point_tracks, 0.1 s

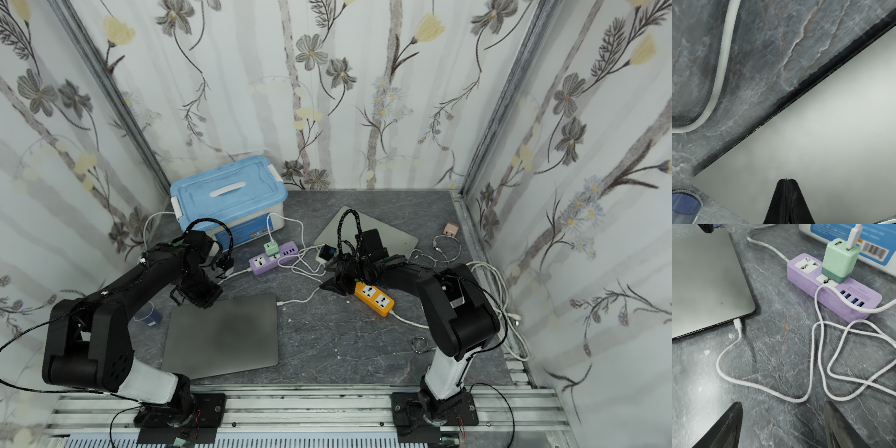R -28 157 909, -80 25 55, 22 -73 65, 56. L -355 220 872, -1 62 78, 86 40 -31, 0. Camera 887, 0 -63 -78
0: (360.8, 270.8, 0.844)
1: (323.2, 289.1, 0.885)
2: (329.3, 267.2, 0.934)
10: (194.3, 282.3, 0.778)
11: (211.8, 304.5, 0.868)
12: (206.5, 301.0, 0.875)

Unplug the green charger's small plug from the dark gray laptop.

0: (348.0, 271.2, 0.848)
1: (311.5, 294.2, 0.875)
2: (313.7, 270.9, 0.925)
10: (196.1, 286.0, 0.788)
11: (213.0, 308.1, 0.878)
12: (207.8, 304.7, 0.884)
